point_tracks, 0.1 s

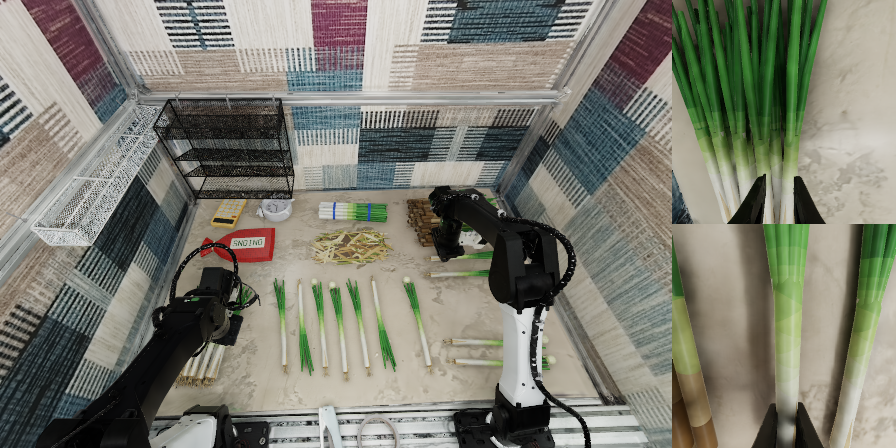R 331 100 902, 16 64 75, 6 75 -66, 13. L -286 266 733, -23 45 86, 96 27 11, 21. Camera 798, -1 -63 -78
0: (449.2, 232.5, 0.812)
1: (442.5, 252.4, 0.913)
2: (445.8, 261.3, 0.891)
10: (214.4, 323.2, 0.629)
11: (228.9, 332.8, 0.735)
12: (212.4, 329.1, 0.730)

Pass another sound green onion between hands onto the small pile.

0: (451.3, 227.3, 0.725)
1: (439.3, 242.9, 0.837)
2: (443.7, 252.3, 0.822)
10: (214.8, 313.5, 0.606)
11: (239.6, 325.9, 0.710)
12: (222.5, 323.7, 0.712)
